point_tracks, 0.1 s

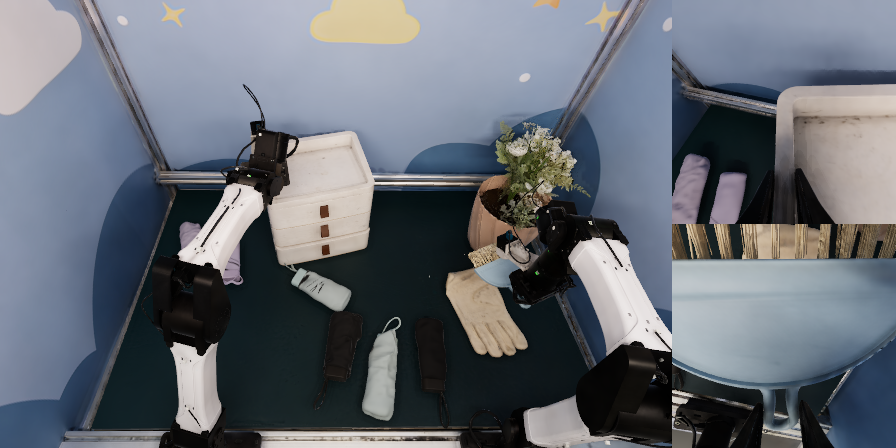R 401 154 784, 1 57 82, 92 -32 21, 27. L -178 -135 904, -25 -28 93, 96 -17 20, 15. Camera 885, 1 -64 -77
0: (549.8, 269.8, 0.686)
1: (514.7, 300.1, 0.779)
2: (532.5, 292.1, 0.789)
10: (267.2, 176.6, 0.793)
11: (270.8, 168.0, 0.908)
12: (256.4, 170.1, 0.901)

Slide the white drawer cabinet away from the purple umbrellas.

0: (540.9, 259.9, 0.668)
1: (506.9, 282.7, 0.773)
2: (514.6, 279.2, 0.777)
10: (283.0, 176.5, 0.788)
11: (287.2, 168.5, 0.903)
12: (279.0, 169.2, 0.901)
